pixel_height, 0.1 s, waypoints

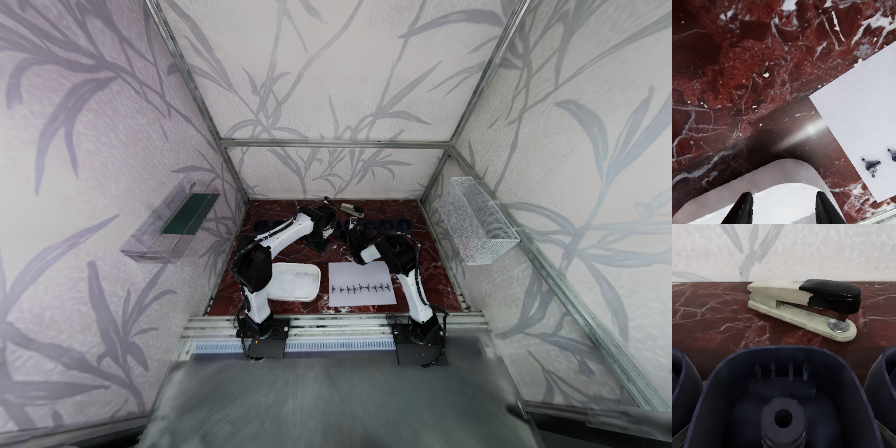R 104 824 638, -2 30 95, 100 0 2, 84. L -62 731 439, 4 100 6, 85 0 -53, 38. Camera 867, 2 78 63, 100 -2 0

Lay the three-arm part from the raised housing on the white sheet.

R352228039499499498493 L319250136500499501501
